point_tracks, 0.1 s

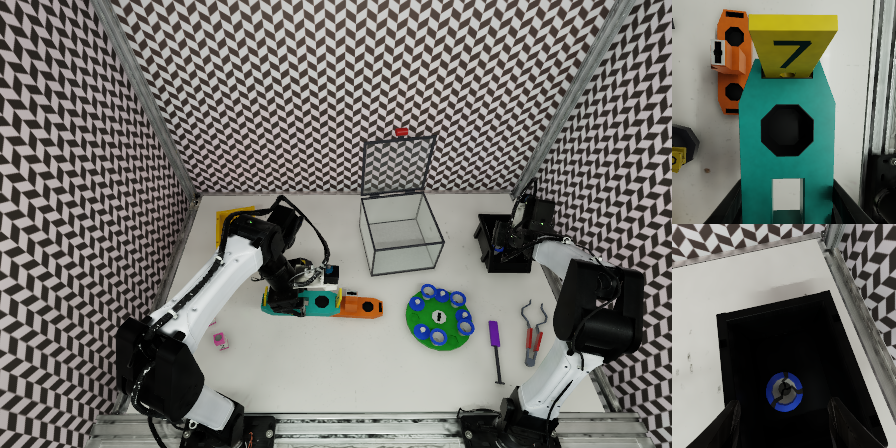R 489 29 973, 17 -7 98, 97 17 -15, 59. L -77 172 760, 33 65 68, 0 72 -69, 56. Camera 886, -1 -63 -77
0: (523.2, 238.8, 0.855)
1: (493.1, 231.7, 0.979)
2: (522.1, 236.6, 0.967)
10: (277.2, 271.1, 0.678)
11: (300.1, 316.9, 0.733)
12: (302.4, 286.9, 0.786)

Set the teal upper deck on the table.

0: (523.2, 238.9, 0.855)
1: (493.0, 231.6, 0.979)
2: (522.3, 236.5, 0.967)
10: (267.6, 281.9, 0.680)
11: (293.6, 321.6, 0.744)
12: (296.4, 294.9, 0.786)
